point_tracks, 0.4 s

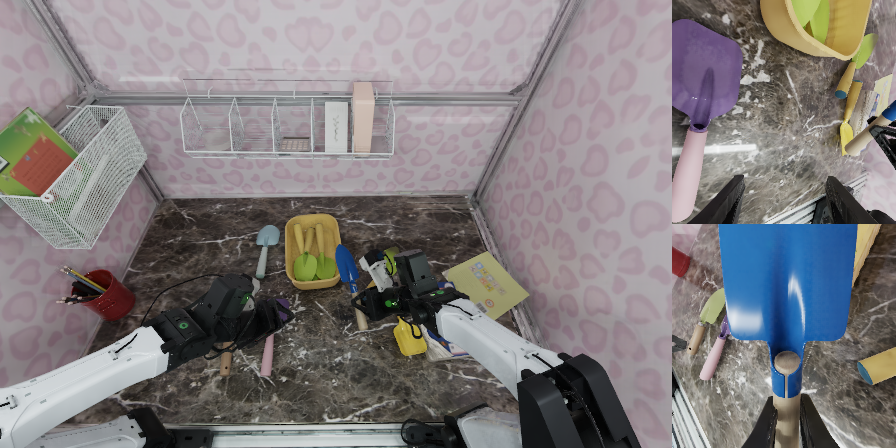R 54 187 738, -68 20 71, 71 -6 70, 17. L -128 225 698, 55 21 81, 74 -58 -35, 58. Camera 803, 0 -64 -77
0: (399.3, 300.2, 0.653)
1: (353.3, 303.0, 0.725)
2: (363.4, 299.4, 0.751)
10: (237.6, 325.4, 0.600)
11: (291.6, 314.3, 0.684)
12: (268.6, 330.2, 0.711)

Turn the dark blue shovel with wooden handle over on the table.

0: (400.8, 292.1, 0.656)
1: (349.0, 279.2, 0.702)
2: (351.5, 282.3, 0.718)
10: (248.2, 311.9, 0.629)
11: (307.8, 293.7, 0.640)
12: (302.1, 314.1, 0.699)
